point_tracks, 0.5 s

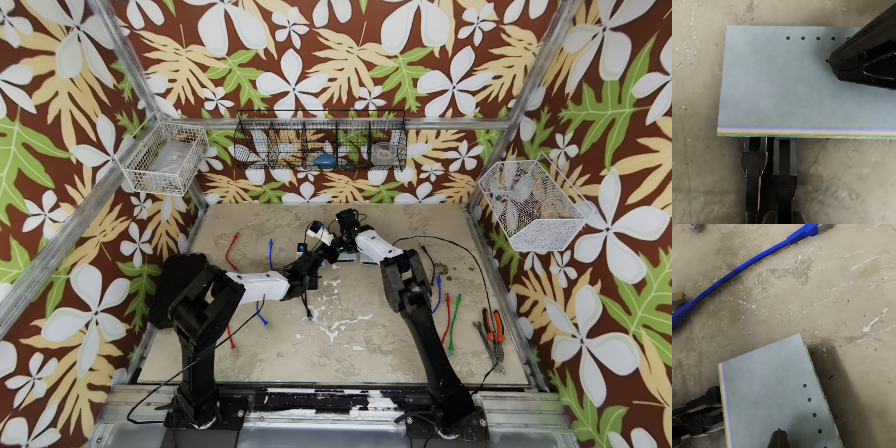R -73 111 1025, -78 36 51, 27 -54 80, 0. L -107 179 985, 2 3 100, 100 -1 -2, 6. Camera 886, -2 -65 -76
0: (342.2, 244.1, 0.964)
1: (314.8, 256.5, 1.017)
2: (316.6, 253.0, 1.033)
10: (300.4, 281.5, 0.865)
11: (309.0, 275.7, 0.985)
12: (301.6, 275.7, 0.985)

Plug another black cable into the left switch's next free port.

0: (342.9, 248.9, 0.980)
1: (316.9, 262.1, 1.035)
2: (318.8, 258.8, 1.051)
10: (300.1, 279.9, 0.869)
11: (307.8, 274.3, 0.989)
12: (302.1, 274.3, 0.989)
